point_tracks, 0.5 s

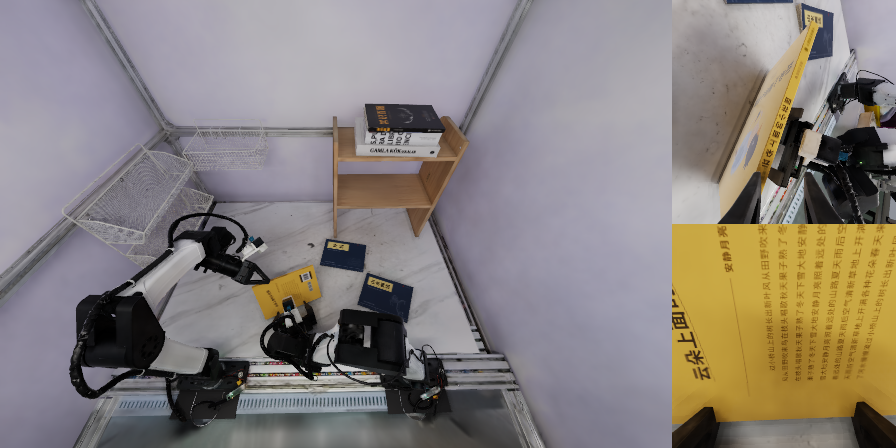R -158 307 755, -34 -37 86, 93 -28 24, 89. L -230 180 676, 78 47 40, 52 -15 -84, 26. Camera 795, 1 -63 -77
0: (298.2, 337.5, 0.652)
1: (276.9, 315.3, 0.742)
2: (306.8, 303.8, 0.769)
10: (227.3, 265.2, 0.628)
11: (266.1, 280.4, 0.657)
12: (262.7, 279.4, 0.695)

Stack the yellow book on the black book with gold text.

0: (299.3, 336.2, 0.655)
1: (278.7, 313.4, 0.747)
2: (308.7, 302.6, 0.771)
10: (228.2, 270.2, 0.623)
11: (266.3, 286.8, 0.654)
12: (262.7, 284.8, 0.692)
